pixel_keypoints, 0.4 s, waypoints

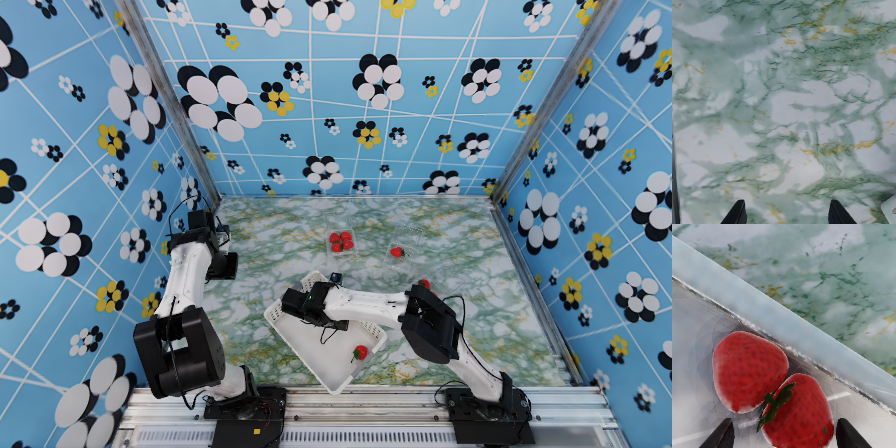R -1 273 874, 20 31 93, 96 10 -24, 56. L -316 140 833, -7 42 91, 100 1 7, 46. Camera 885, -1 -63 -77

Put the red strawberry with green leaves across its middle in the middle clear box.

R492635514491635509512641513 L377554500400573500380573500
